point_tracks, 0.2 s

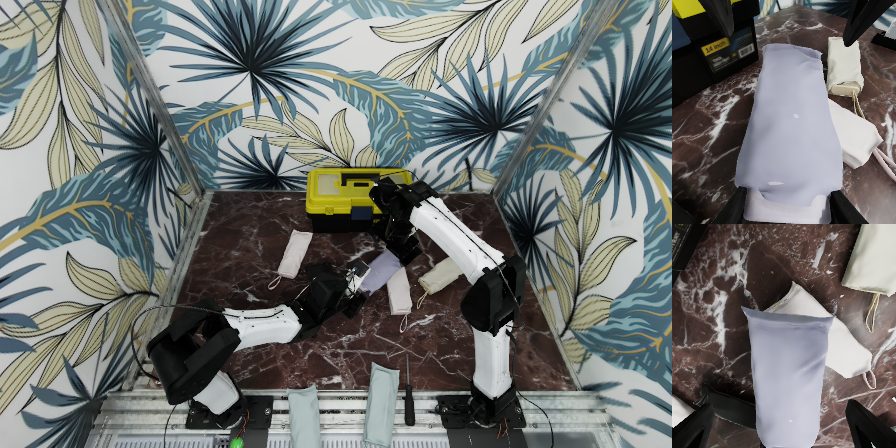R 151 77 856, -2 54 84, 67 63 -39, 93. L 67 175 856, 61 -16 78, 70 56 -44, 52. Camera 881, 1 -62 -78
0: (398.6, 229.3, 0.755)
1: (375.7, 238.6, 0.878)
2: (406.1, 265.8, 0.834)
10: (333.4, 302.6, 0.763)
11: (369.9, 295.9, 0.840)
12: (350.7, 278.8, 0.871)

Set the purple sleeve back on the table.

0: (396.7, 231.1, 0.767)
1: (375.3, 241.4, 0.890)
2: (405.9, 267.7, 0.843)
10: (333.4, 302.6, 0.763)
11: (364.3, 290.9, 0.849)
12: (356.1, 283.6, 0.862)
